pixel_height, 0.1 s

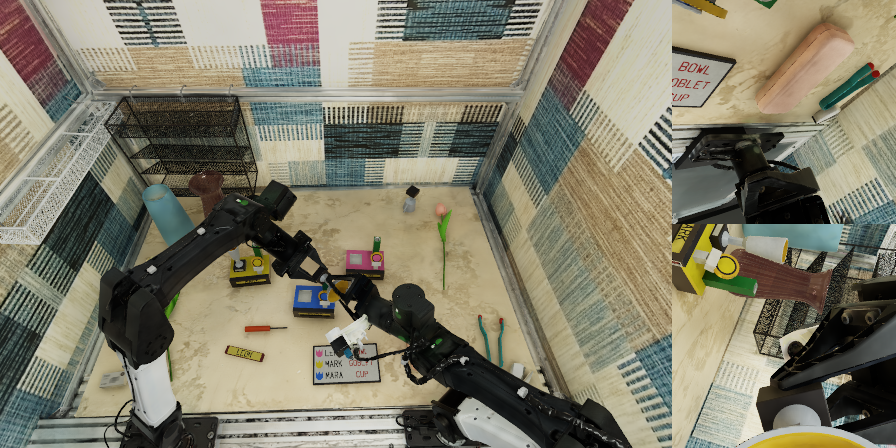R -2 673 353, -80 19 57, -25 -97 -2, 91. L -47 671 397, 69 70 -20, 63 -43 65, 31. Camera 887, -1 78 62, 100 1 0

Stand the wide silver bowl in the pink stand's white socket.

R340287230503499503501 L312267214502495503469
